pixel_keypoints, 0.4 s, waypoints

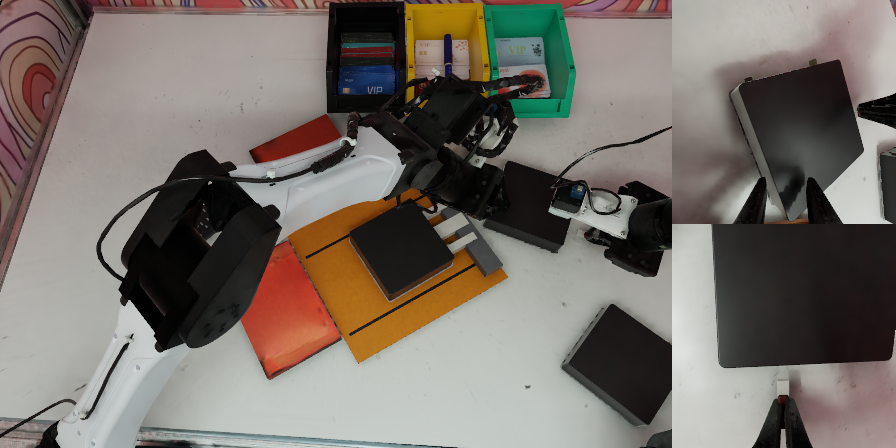R 352 17 714, -19 13 97, 39 -90 20, 6. L 217 -30 727, 71 27 65, 57 33 -75, 26. Camera 696, -5 -42 -91

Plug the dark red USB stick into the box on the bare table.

R826498502753523503757504501 L604437523664488525635472526
